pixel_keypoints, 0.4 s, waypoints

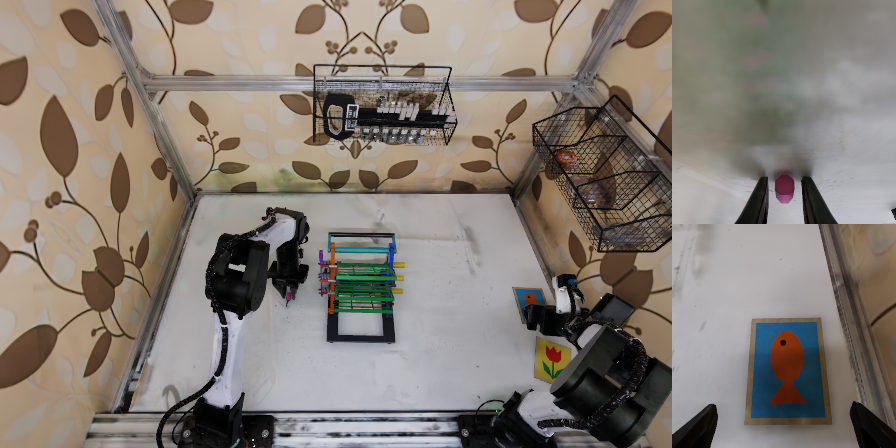R 540 226 901, 5 -8 100, 100 7 -4, 93. L -131 197 982, -4 85 52, 99 11 -11, 23. Camera 898, 0 -63 -77

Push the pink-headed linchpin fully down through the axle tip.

R737656501686628501729632501 L452552500462605499444601500
